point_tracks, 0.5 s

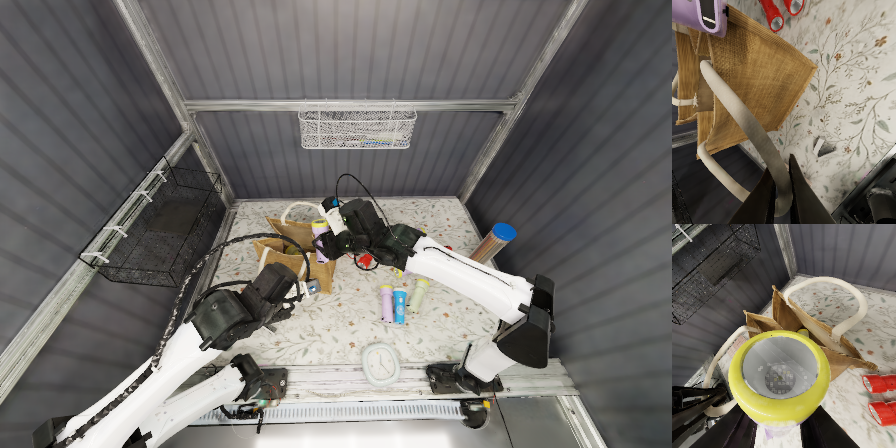R -42 48 623, -70 5 71, 67 -29 68, 35. L -143 183 599, 7 7 100, 30 95 -9, 10. Camera 796, 0 -63 -78
0: (353.3, 241.3, 0.538)
1: (313.7, 244.4, 0.605)
2: (327.7, 237.7, 0.642)
10: (266.2, 304.4, 0.480)
11: (284.7, 296.9, 0.598)
12: (281.6, 286.1, 0.601)

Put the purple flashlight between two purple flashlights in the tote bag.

0: (330.4, 227.4, 0.548)
1: (299.4, 226.3, 0.628)
2: (304.4, 222.6, 0.639)
10: (266.2, 304.4, 0.480)
11: (284.1, 295.0, 0.599)
12: (282.0, 287.8, 0.600)
